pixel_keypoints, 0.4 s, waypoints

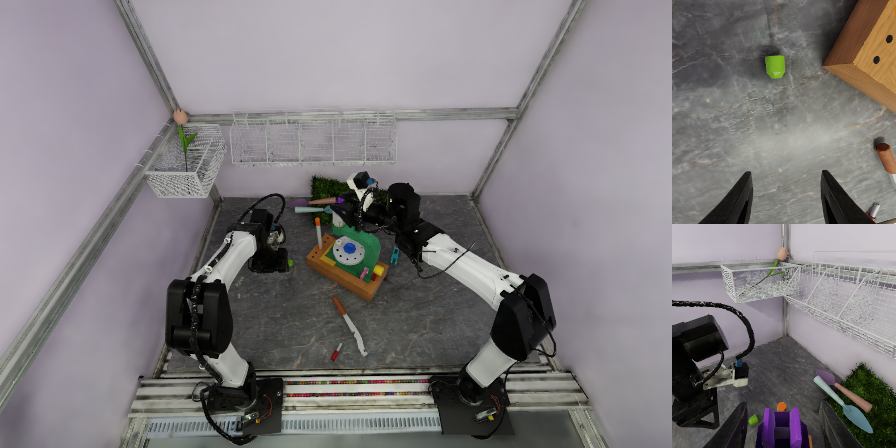R 10 -61 751, -84 -33 43, 53 -65 54, 48. L -182 145 884, 20 50 84, 98 -6 -20, 46. Camera 888, 0 -63 -78

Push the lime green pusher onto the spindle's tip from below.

R543488500496479497511455503 L447517621464547606442548591
